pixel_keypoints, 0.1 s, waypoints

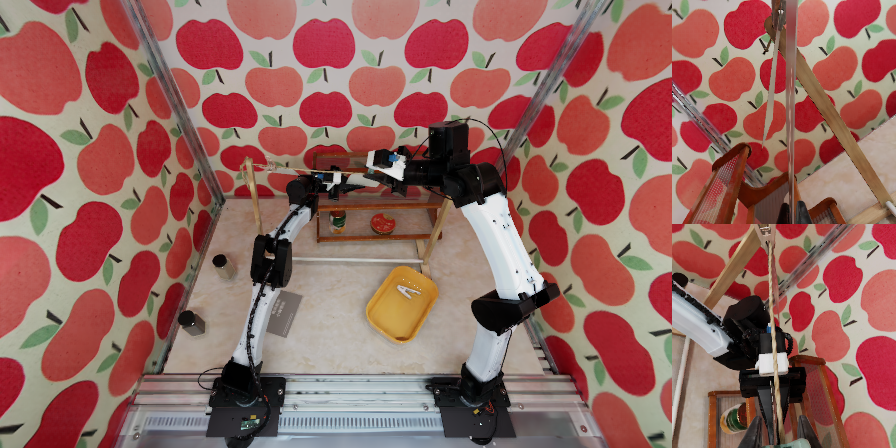R 80 -126 653, -85 -12 52, 16 -99 3, 21. L 73 -117 815, 97 6 -23, -7 99 -7, 1. Camera 882, 1 -64 -77

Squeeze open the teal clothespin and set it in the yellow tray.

R583423499532430499534413499 L486440500524445500525439499
